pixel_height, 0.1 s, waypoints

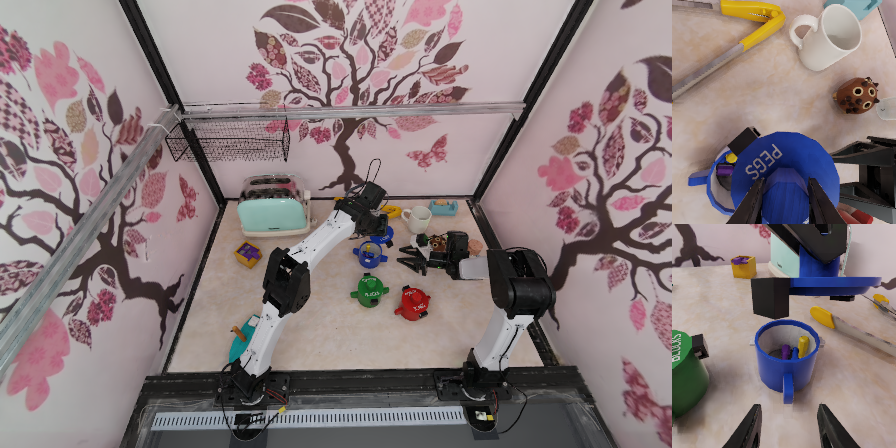R 223 794 526, -90 27 34, 34 -4 94, 41. L 140 711 575, 46 80 39, 88 -33 -34, 28. Camera 879, -1 76 65, 100 1 0

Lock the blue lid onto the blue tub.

R400256078496498501501 L371237151508510533472
